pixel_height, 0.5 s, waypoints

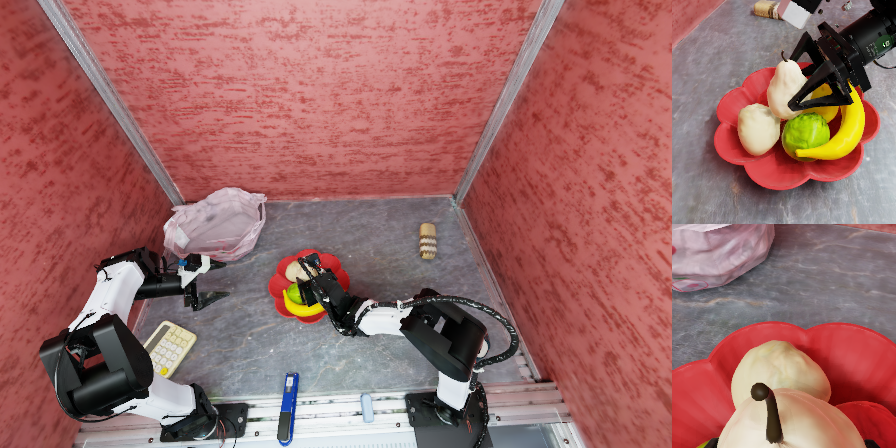R -83 766 405, -51 44 74, 84 8 54, 58. L -295 661 340, 86 40 31, 30 9 -95, 80. Camera 865, 0 78 62, 100 0 0

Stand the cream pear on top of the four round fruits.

R309277093500501499459 L222279204500500500501
